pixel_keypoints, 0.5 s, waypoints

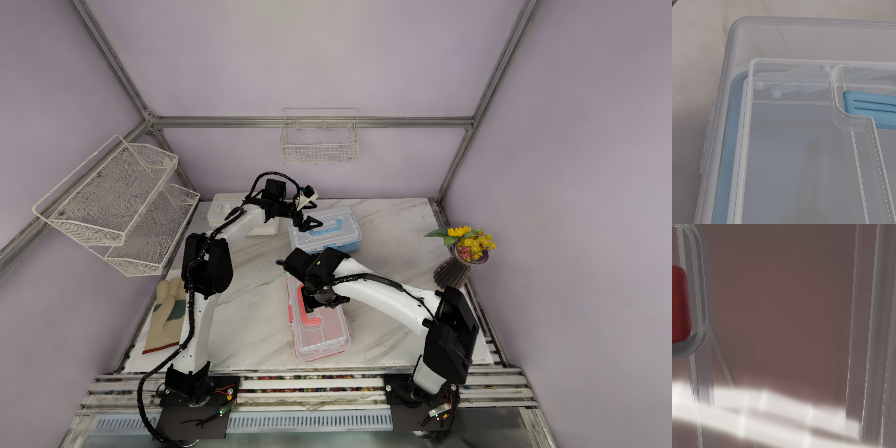R -29 221 677, -2 51 86, 97 -21 14, 73. L -74 -35 885, 85 13 51, 27 73 -63, 92. Camera 801, 1 -63 -77

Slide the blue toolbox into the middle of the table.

R497579445485607450502593456 L452483512483499525480479496
